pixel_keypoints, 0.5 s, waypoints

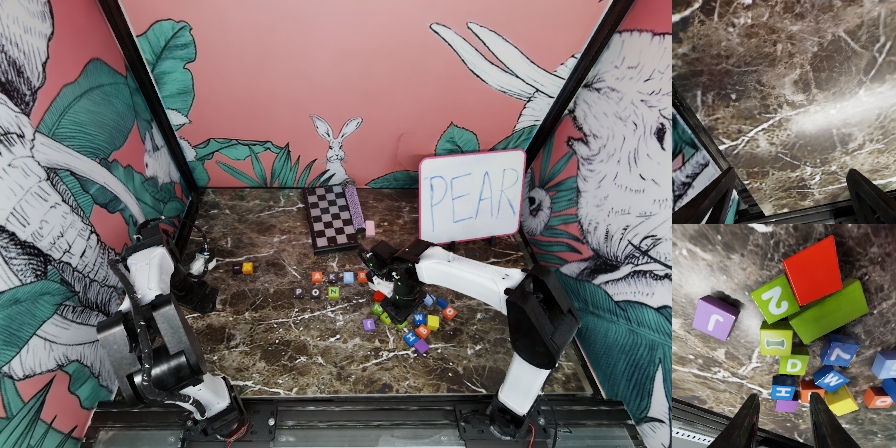R 165 236 842, 4 68 74, 74 -51 43, 41. L -353 196 819, 1 58 82, 94 27 -20, 92. Camera 863, 2 -64 -77

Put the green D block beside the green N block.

R572608526555650529574630525 L341586500382628499341605502
